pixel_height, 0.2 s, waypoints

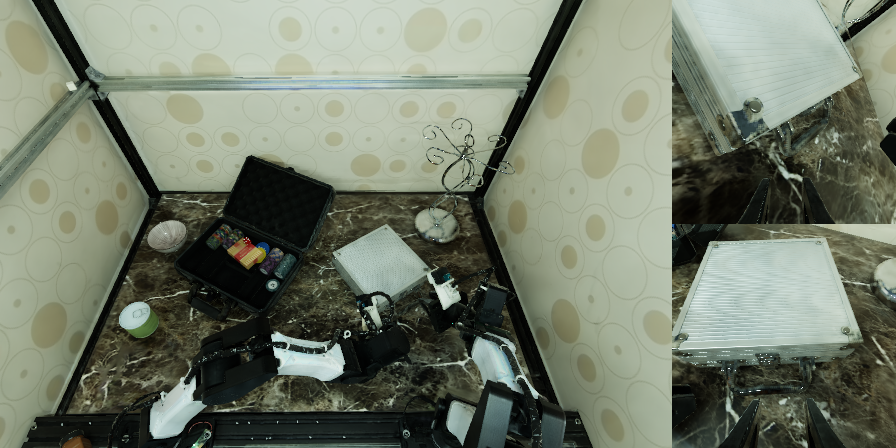R 243 802 411, -42 58 70, 86 1 51, 32. L 146 849 369, 41 52 75, 81 -58 -4, 24. Camera 892, 1 77 64, 100 -1 0

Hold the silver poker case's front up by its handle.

R428299089500500500501 L391319032500498500499
